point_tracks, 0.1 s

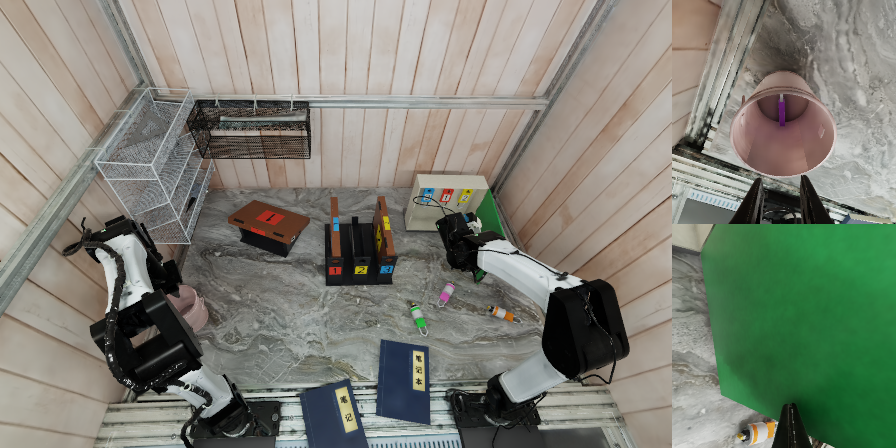R 424 88 858, 73 7 68, 67 -29 -69, 0. L -407 178 770, -1 62 79, 86 -40 33, 25. Camera 878, 1 -62 -78
0: (471.5, 256.2, 0.777)
1: (486.9, 256.9, 0.865)
2: (494.3, 255.3, 0.851)
10: (147.7, 272.1, 0.675)
11: (179.7, 292.0, 0.777)
12: (160.8, 300.8, 0.762)

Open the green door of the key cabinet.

0: (481.6, 255.2, 0.770)
1: (494.1, 254.7, 0.862)
2: (501.7, 253.1, 0.849)
10: (147.7, 272.1, 0.675)
11: (179.7, 291.9, 0.777)
12: (160.7, 300.8, 0.762)
